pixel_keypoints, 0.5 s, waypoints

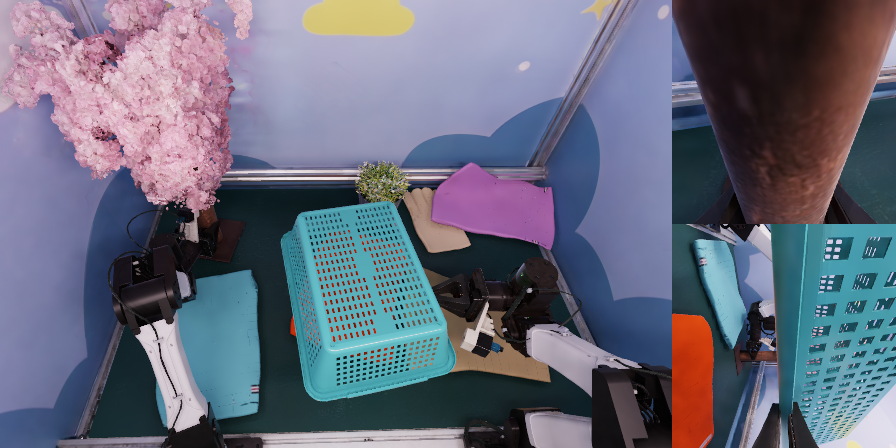R 184 137 730, -100 -1 -1, 2 -65 -76, 8. L -354 -3 1046, 23 -68 70, 97 18 -14, 52. Camera 885, 2 -64 -77

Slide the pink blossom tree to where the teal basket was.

R656608499593610496596602504 L347544489374495487363492481
